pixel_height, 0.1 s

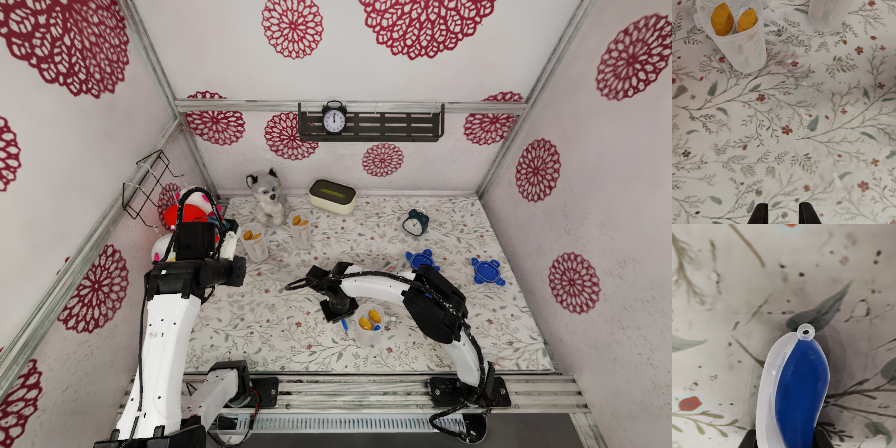R 12 862 339, 0 100 0, 91 0 42, 23. L -250 617 370, 8 82 57, 99 0 -14, 15. Camera 879, 0 77 64, 100 0 0

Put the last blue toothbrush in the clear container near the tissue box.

R339316016500500500492 L237267262500500500499
